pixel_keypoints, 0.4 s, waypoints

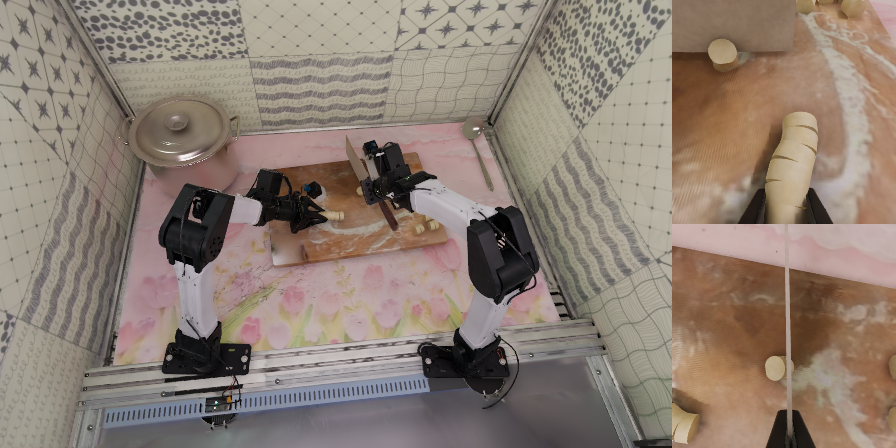R 97 -104 1028, -24 -14 96, 93 -33 18, 3. L -40 -23 1070, 85 11 52, 22 82 -53, 23. Camera 944, 2 -51 -86

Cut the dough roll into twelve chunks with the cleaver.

R554442494535442495540439494 L447480500487495502484480498
